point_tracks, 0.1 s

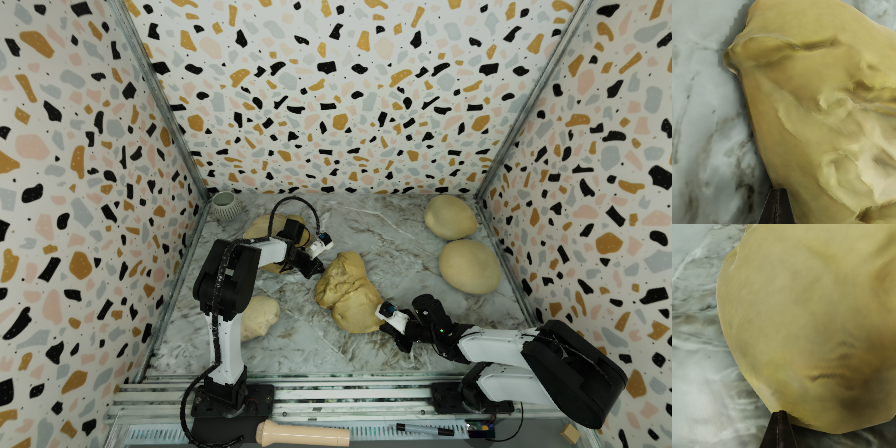R 141 310 860, -69 19 70, 43 -67 61, 0. L -48 154 982, 59 39 71, 56 43 -71, 0. Camera 878, 2 -64 -77
0: (419.6, 331.4, 0.776)
1: (382.3, 331.6, 0.854)
2: (384.5, 325.6, 0.866)
10: (297.4, 258.7, 0.898)
11: (323.3, 271.1, 0.975)
12: (320.2, 267.9, 0.989)

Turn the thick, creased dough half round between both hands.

0: (423.3, 315.6, 0.774)
1: (383.6, 313.4, 0.847)
2: (385.9, 307.6, 0.859)
10: (300.0, 270.2, 0.869)
11: (327.7, 282.5, 0.941)
12: (324.6, 279.3, 0.956)
